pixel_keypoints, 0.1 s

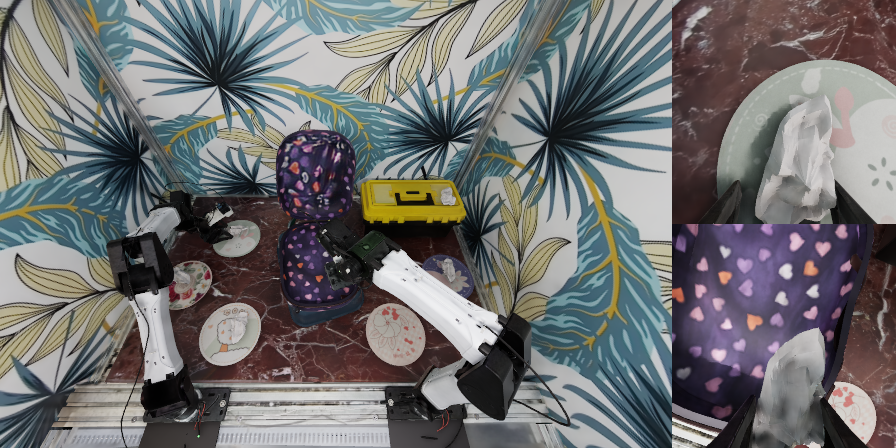R 18 136 667, -13 32 94, 93 -30 23, 45. L -422 28 965, 52 21 83, 55 67 -51, 61. Camera 799, 1 -62 -78

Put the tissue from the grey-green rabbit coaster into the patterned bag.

R503567587490583575507573570 L365503506397520509393505498
